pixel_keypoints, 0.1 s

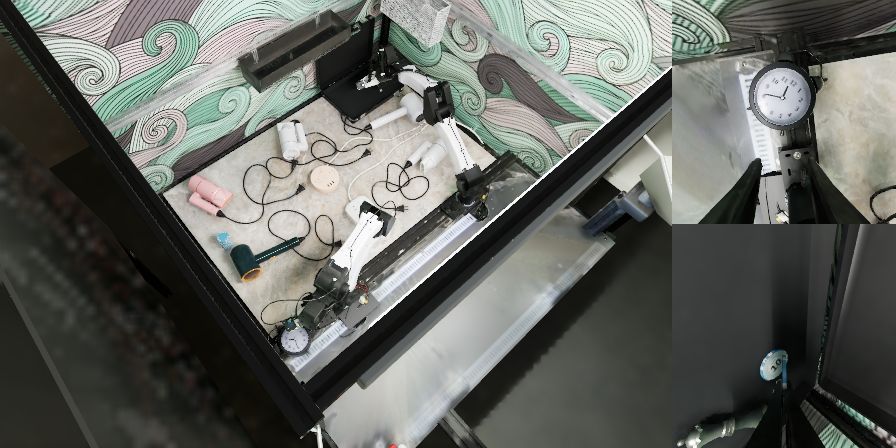R 148 -628 1849, -41 -17 90, -41 -84 -34, 3. L -70 292 1296, -27 57 77, -53 -76 38, 45. Camera 1401, 1 -45 -89

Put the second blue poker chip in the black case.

R548275499534283498533280500 L487620505473634503482657505
